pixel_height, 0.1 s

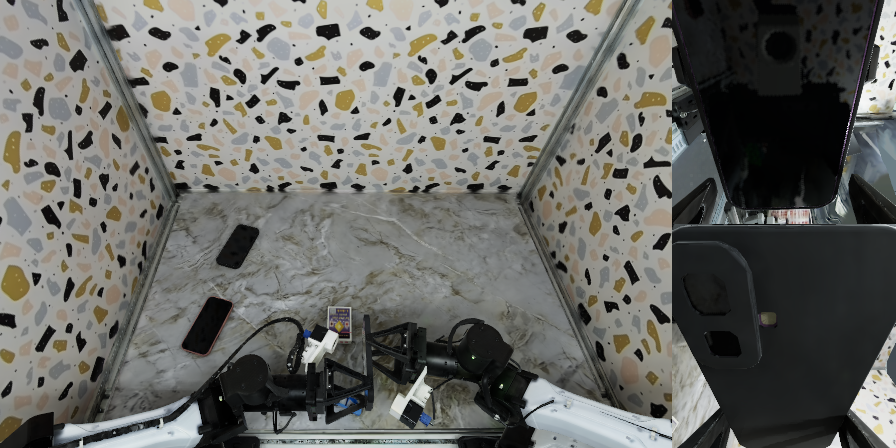R 74 655 269, -99 1 16, -1 -100 1, 74. L 51 654 194, 100 -2 0, -2 -100 1, 90. Camera 889, 1 76 65, 100 -1 0

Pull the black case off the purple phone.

R372349234500500500476 L361393235500500500495
